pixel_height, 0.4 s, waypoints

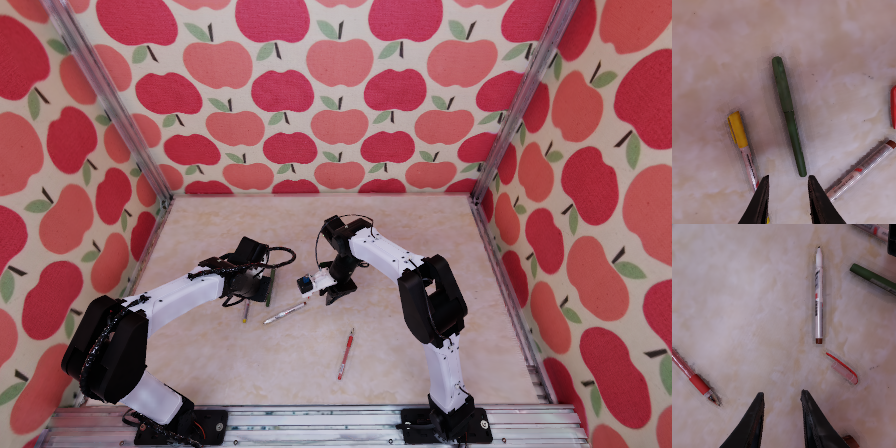R -32 805 409, -38 89 -24, -48 2 87, 31. L -220 823 441, 9 93 36, 97 0 -24, 32. Camera 886, -1 77 64, 100 1 0

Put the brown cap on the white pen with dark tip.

R305298057500500500501 L257283086509575491506
